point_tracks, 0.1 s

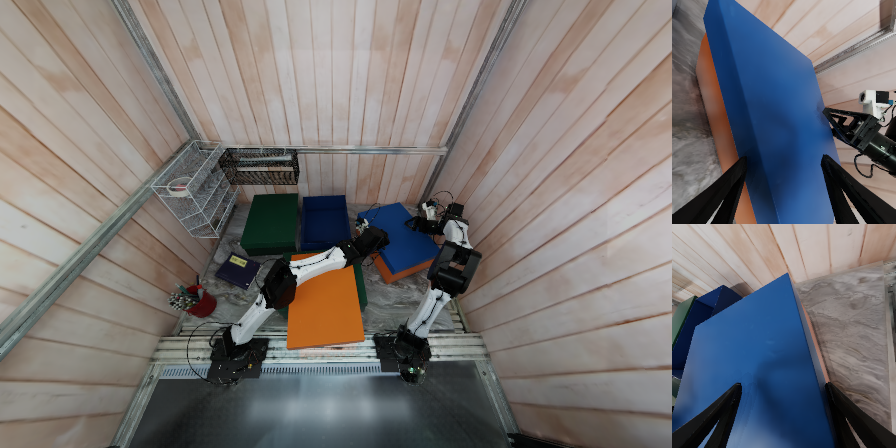R 369 3 944, -48 -9 87, 86 17 49, 87. L 187 63 871, 53 -21 82, 69 -46 -56, 74. Camera 874, 0 -64 -77
0: (436.5, 227.3, 0.839)
1: (405.6, 222.7, 0.918)
2: (420.6, 226.5, 0.970)
10: (367.7, 246.6, 0.772)
11: (387.5, 233.7, 0.844)
12: (370.2, 242.6, 0.897)

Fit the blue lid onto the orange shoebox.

0: (432.6, 228.5, 0.826)
1: (401.2, 224.5, 0.901)
2: (415.8, 228.4, 0.956)
10: (366.9, 243.1, 0.762)
11: (389.0, 228.8, 0.821)
12: (372.5, 237.6, 0.882)
